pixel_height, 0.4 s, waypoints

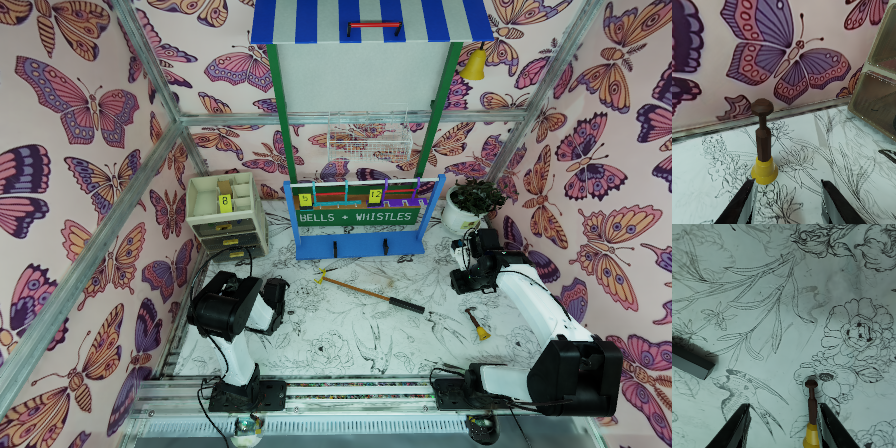R 373 769 386, 2 96 27, 98 -7 19, 42. L -347 846 382, -90 20 38, 37 -7 93, 40. Camera 903, -1 78 63, 100 1 0

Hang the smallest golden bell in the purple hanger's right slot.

R482311081461492497501 L225302054496496505501
